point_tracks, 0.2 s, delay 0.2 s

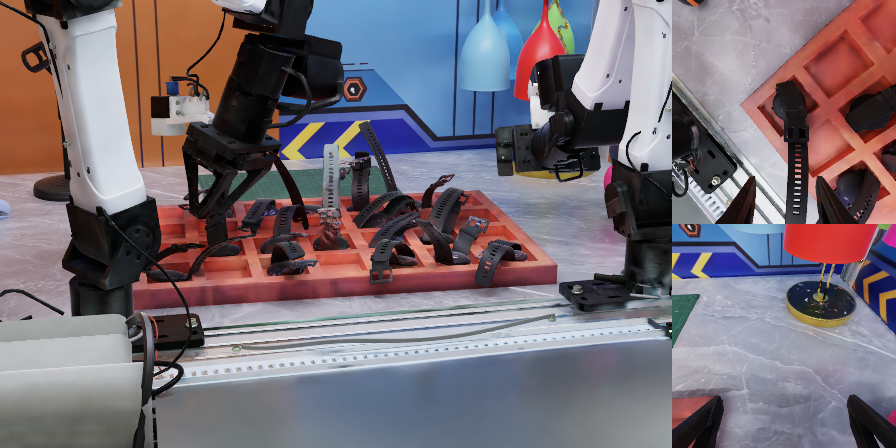R 290 -97 1590, -5 10 99, 100 -6 6, 96. L -142 -23 1250, -37 87 32, 48 -12 87, 46. Camera 471, 0 -95 -30
0: (557.9, 142.3, 1.471)
1: (497.1, 159.2, 1.587)
2: (576.8, 154.7, 1.593)
10: (246.8, 107.5, 1.211)
11: (227.4, 200.6, 1.279)
12: (193.2, 206.6, 1.221)

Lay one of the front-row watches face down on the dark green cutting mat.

10: (249.8, 135.6, 1.225)
11: (231.2, 225.8, 1.294)
12: (197.4, 233.3, 1.237)
